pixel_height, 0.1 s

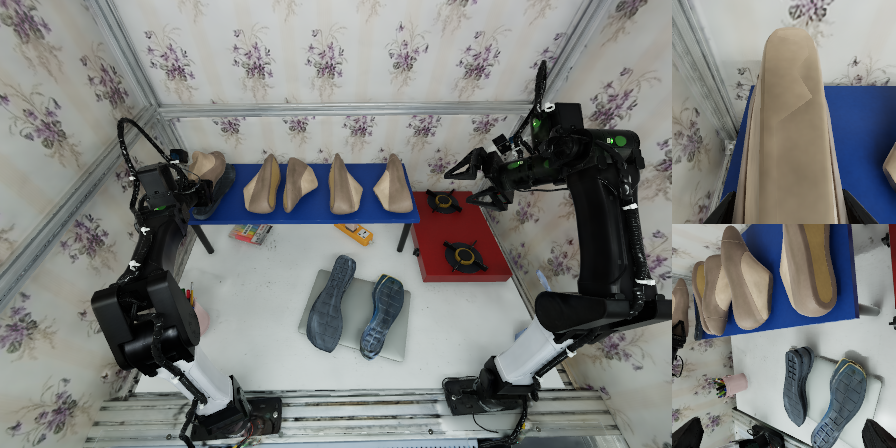R 284 405 451, -60 68 42, 72 69 -8, 94. L -383 513 577, -6 39 92, 100 1 6, 60. Camera 789, 1 76 65, 100 -1 0

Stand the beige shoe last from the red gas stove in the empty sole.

R461187384500500500501 L206192242499503498459
